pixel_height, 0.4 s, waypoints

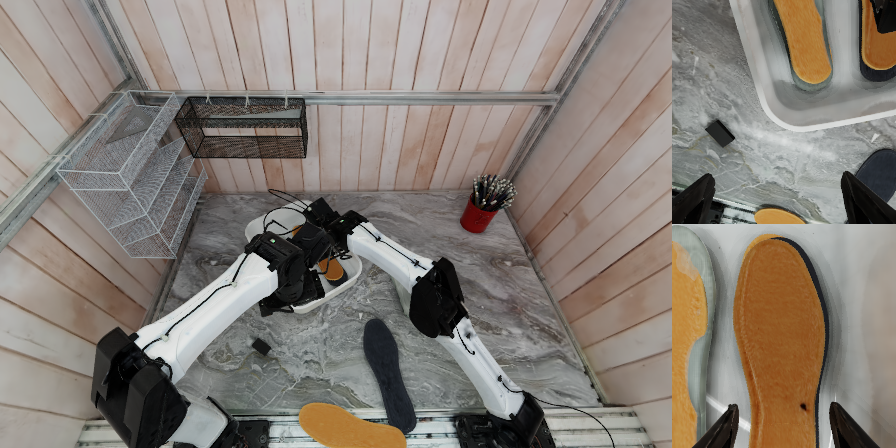R -41 742 509, -24 89 39, 85 0 53, 66. L -102 645 303, -7 98 18, 94 1 34, 92. Camera 801, 0 77 63, 100 0 0

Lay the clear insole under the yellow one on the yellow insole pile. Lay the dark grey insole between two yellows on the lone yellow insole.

R336237136505505504501 L325316144500502500501
